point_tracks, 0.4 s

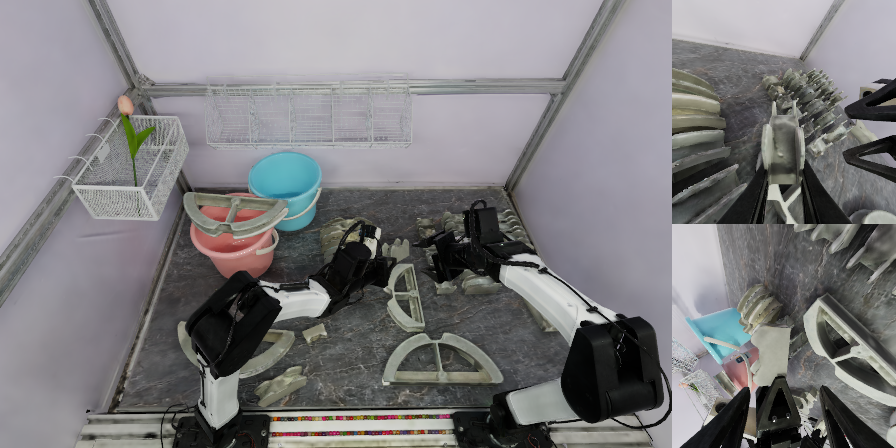R 215 82 853, -57 10 81, 32 94 11, 66. L 134 95 884, 67 -23 71, 74 9 -67, 29. Camera 864, 0 -64 -77
0: (463.4, 255.9, 0.755)
1: (416.5, 240.8, 0.848)
2: (426.3, 272.6, 0.858)
10: (358.9, 276.2, 0.799)
11: (395.5, 262.2, 0.868)
12: (379.6, 259.1, 0.901)

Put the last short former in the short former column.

0: (480.1, 261.8, 0.727)
1: (428.7, 243.0, 0.814)
2: (435.9, 277.3, 0.825)
10: (361.1, 268.0, 0.781)
11: (397.8, 253.4, 0.848)
12: (391.8, 249.0, 0.859)
